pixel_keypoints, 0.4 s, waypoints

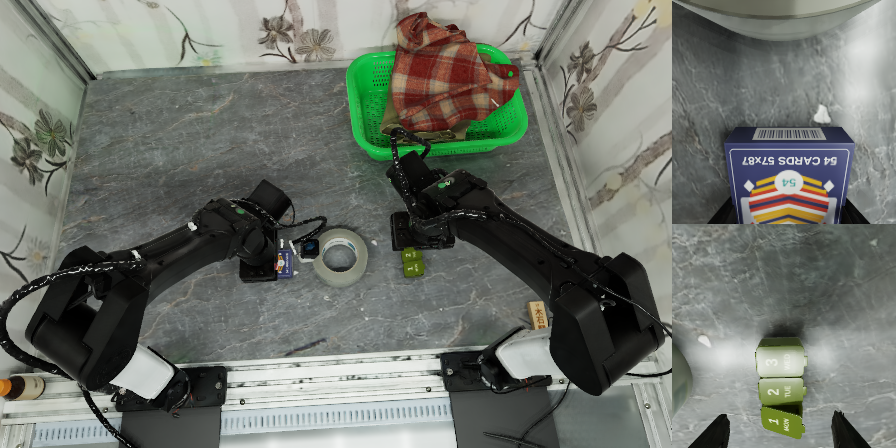R 156 31 825, 0 28 96, 100 -6 2, 62. L -141 82 874, 9 35 93, 5 93 -36, 59. Camera 865, -1 -36 -93

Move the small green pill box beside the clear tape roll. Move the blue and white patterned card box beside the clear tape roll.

R591499500560526500598522499 L417533500433574507433544493
